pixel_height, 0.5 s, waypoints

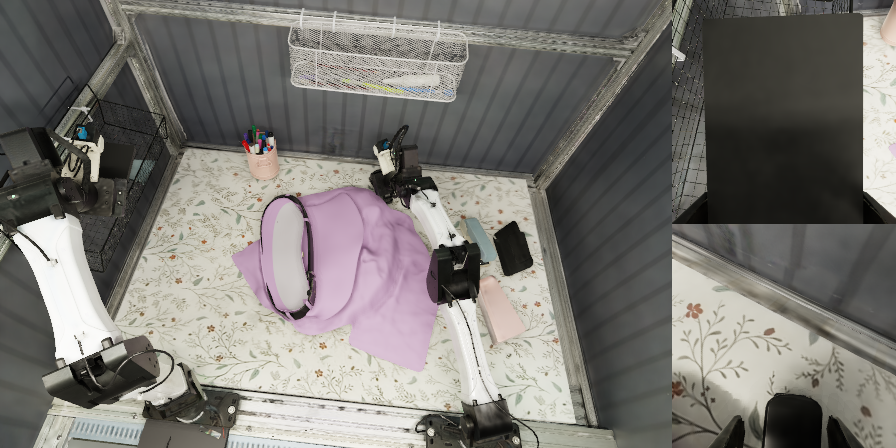R 154 923 753, -32 66 68, 91 0 42, 48. L -433 612 451, -18 75 63, 98 22 3, 79. Camera 971, 2 85 53, 100 -3 0

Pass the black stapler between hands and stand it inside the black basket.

R379177048500499500492 L159185366508512475490
